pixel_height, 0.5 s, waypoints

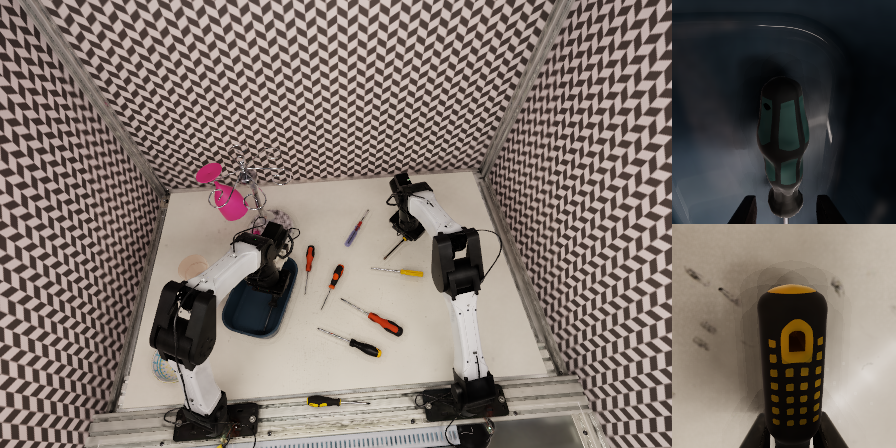R 204 973 594, 12 99 11, 70 -1 -72, 23. L -202 941 395, 1 100 -2, 97 -1 -25, 34. Camera 993, -2 84 55, 100 3 0

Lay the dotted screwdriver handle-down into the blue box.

R394239078530469535477 L276281116515493460518
